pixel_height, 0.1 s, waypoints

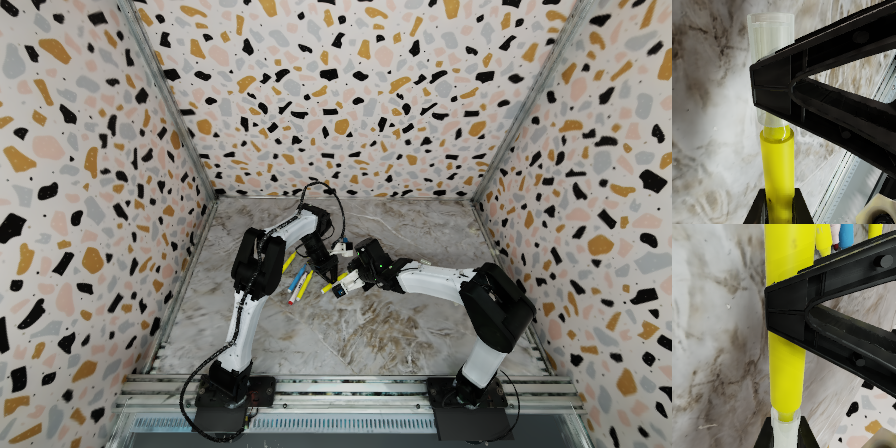R 62 796 470, -41 77 50, -50 -64 58, 14. L 1 797 432, 43 76 -48, 49 -64 -59, 14. Camera 875, 1 77 64, 100 -1 0

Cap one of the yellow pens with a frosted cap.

R346275080498497502486 L335279079503499497486
